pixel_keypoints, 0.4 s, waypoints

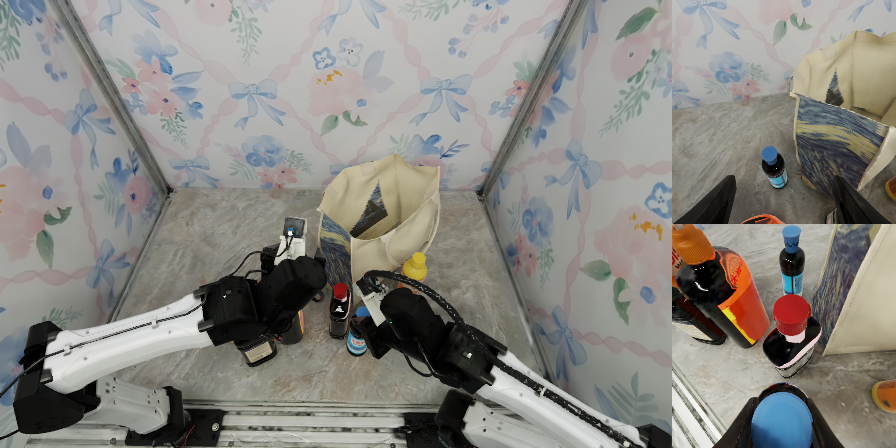R 57 196 687, -52 -1 85, 77 -45 46, 31. L -74 55 663, 11 -48 87, 99 17 -3, 70. Camera 856, 0 -64 -77

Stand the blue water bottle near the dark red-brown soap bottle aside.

R608649477571615514580612486 L481663510512598503472583497
